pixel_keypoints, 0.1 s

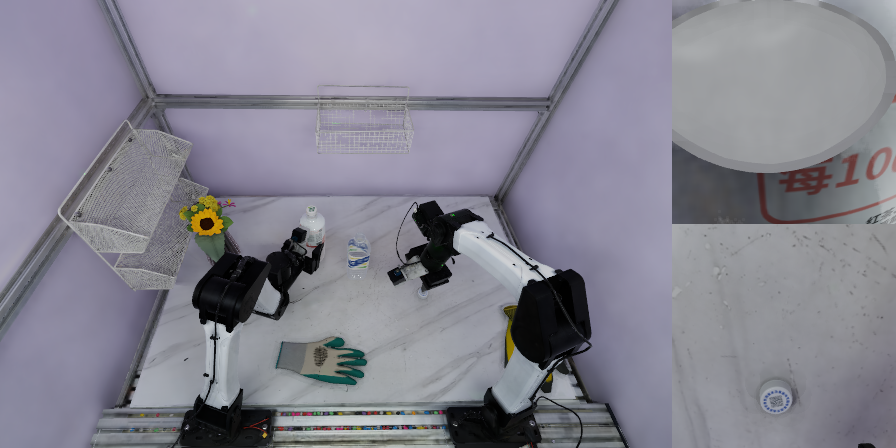R 223 146 867, -13 60 79, -40 -76 51, 58. L -73 53 979, 45 -61 66, 89 36 -28, 63. Camera 882, 1 -64 -77

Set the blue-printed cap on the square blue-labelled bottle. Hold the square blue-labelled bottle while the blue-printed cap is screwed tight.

R601548542598601534578566537 L455566507483529511470522500
